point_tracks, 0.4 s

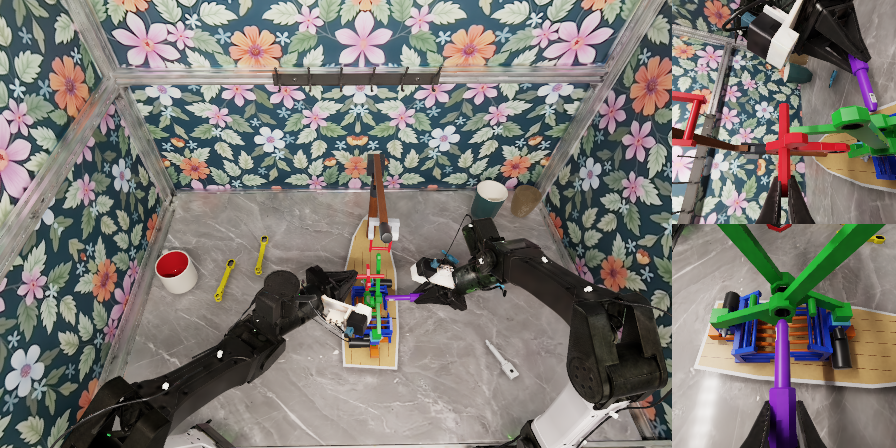R 187 161 870, -76 41 50, -2 -79 62, 17. L 31 107 785, 77 -37 52, 1 82 57, 7. Camera 900, 0 -63 -78
0: (470.3, 277.8, 0.810)
1: (421.3, 304.0, 0.859)
2: (418.8, 288.9, 0.882)
10: (302.8, 305.6, 0.723)
11: (351.3, 282.1, 0.793)
12: (351.5, 272.0, 0.778)

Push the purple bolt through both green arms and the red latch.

0: (468.5, 277.6, 0.810)
1: (419.2, 300.8, 0.863)
2: (417.7, 291.5, 0.877)
10: (312.3, 306.2, 0.727)
11: (359.1, 280.7, 0.796)
12: (359.3, 273.3, 0.785)
